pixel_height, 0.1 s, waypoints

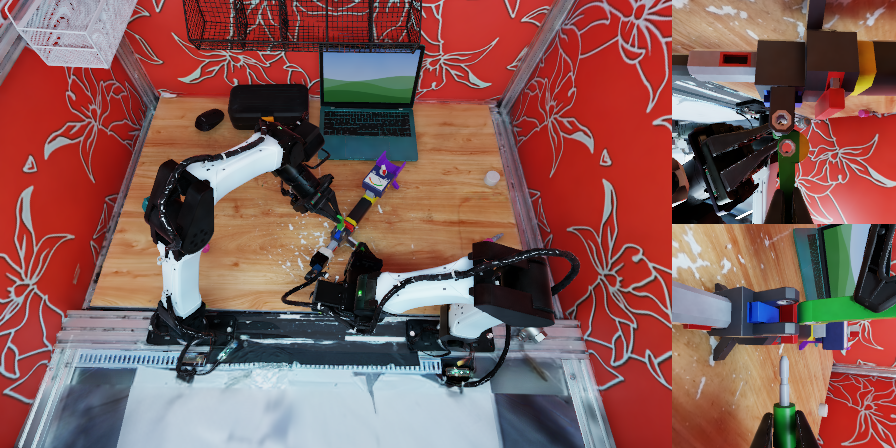R 67 777 333, 7 41 91, 26 -89 38, 12. L 7 729 391, 66 60 -46, 57 1 82, 8. Camera 869, 1 89 46, 100 -1 0

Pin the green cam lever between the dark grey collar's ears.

R362249092500500500495 L335219135499500503496
